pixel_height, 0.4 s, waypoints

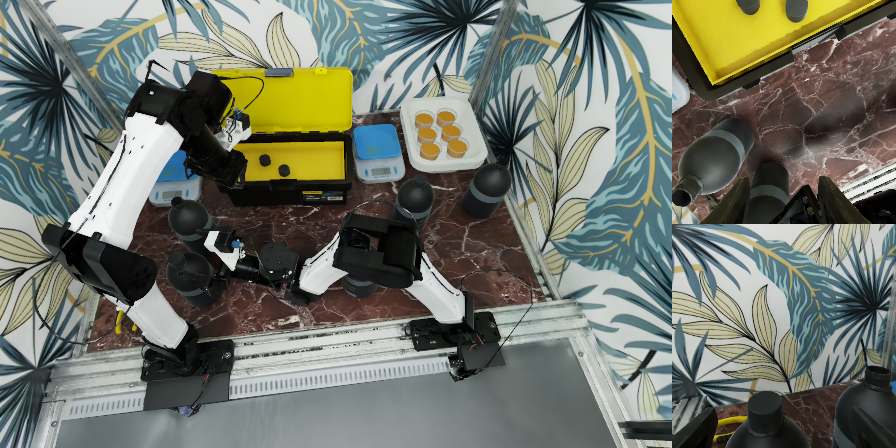R -308 654 324, -96 -22 19, 19 0 98, 90. L -238 591 465, 7 98 20, 91 1 -41, 46. Camera 852, -2 86 51, 100 2 0

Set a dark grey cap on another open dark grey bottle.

R200225232499499491501 L253160242507498498501
